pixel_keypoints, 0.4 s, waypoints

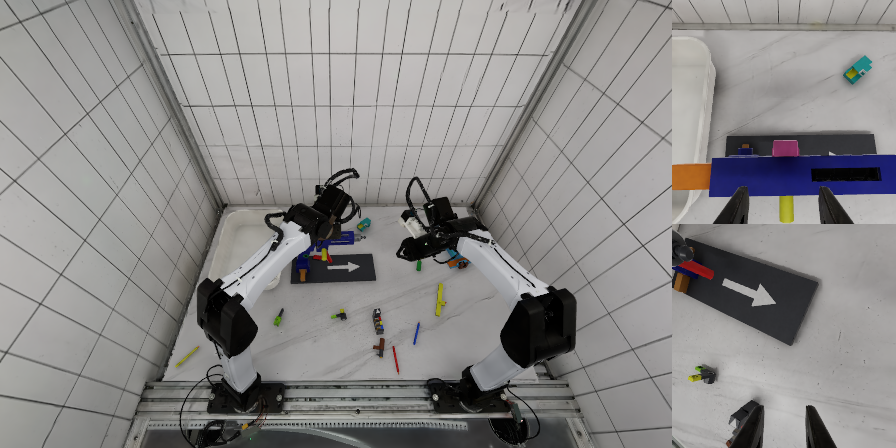R 209 92 845, -45 34 83, 85 -12 51, 24. L -40 10 818, -3 1 100, 100 -3 3, 38. Camera 893, 0 -65 -76

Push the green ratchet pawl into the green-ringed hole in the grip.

R596516613573539613587541594 L486505500497505500476505500
